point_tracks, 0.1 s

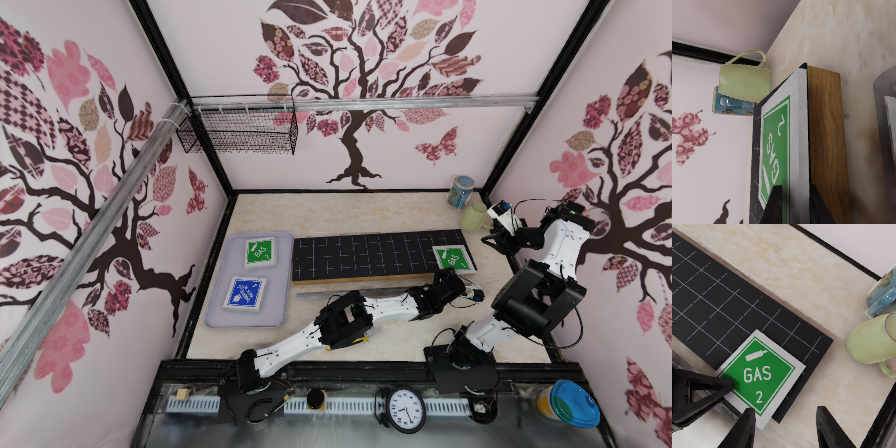R 471 37 829, -41 0 91, 76 -55 34, 43. L 393 164 927, 58 -39 72, 3 89 45, 16. Camera 902, -3 -61 -79
0: (531.4, 237.6, 0.719)
1: (483.7, 241.8, 0.818)
2: (495.5, 230.2, 0.840)
10: (440.3, 291.8, 0.841)
11: (449.9, 276.3, 0.936)
12: (451.6, 267.6, 0.919)

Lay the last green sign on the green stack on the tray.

0: (531.4, 237.6, 0.719)
1: (483.6, 241.8, 0.818)
2: (495.6, 230.1, 0.840)
10: (441.1, 285.7, 0.821)
11: (451.2, 269.6, 0.914)
12: (452.7, 261.4, 0.899)
